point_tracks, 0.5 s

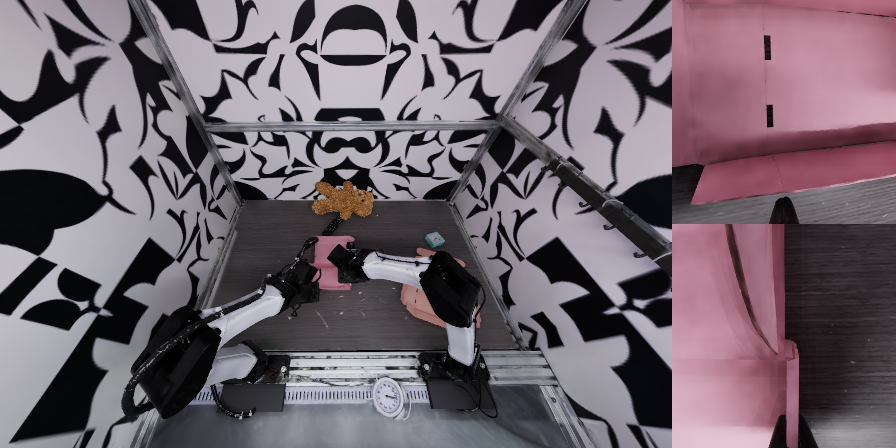R 55 207 826, -3 32 95, 100 0 4, 5. L -91 257 766, 21 32 93, 98 -13 -18, 0. Camera 802, 0 -62 -78
0: (352.8, 272.4, 0.713)
1: (346.4, 275.4, 0.826)
2: (352.7, 275.4, 0.827)
10: (299.6, 292.7, 0.655)
11: (314.2, 292.7, 0.764)
12: (309.1, 293.1, 0.768)

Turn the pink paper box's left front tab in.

0: (352.7, 272.4, 0.713)
1: (346.4, 275.7, 0.826)
2: (351.8, 275.6, 0.827)
10: (290.8, 280.4, 0.689)
11: (306.4, 286.8, 0.791)
12: (301.5, 287.4, 0.794)
